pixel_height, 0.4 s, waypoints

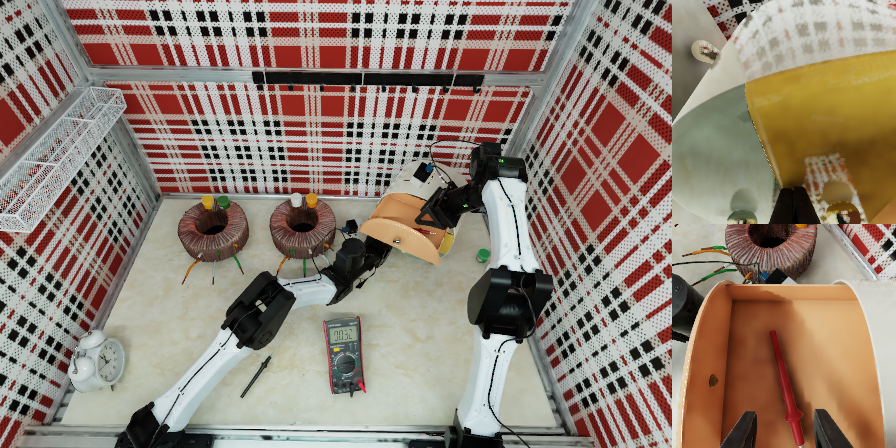R 217 633 581, -58 76 30, 49 3 87, 34. L 172 782 639, 73 0 69, 10 -99 -11, 0. Camera 887, 1 76 66, 100 -1 0

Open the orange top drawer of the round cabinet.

R422216251498499503499 L394235104500500500500
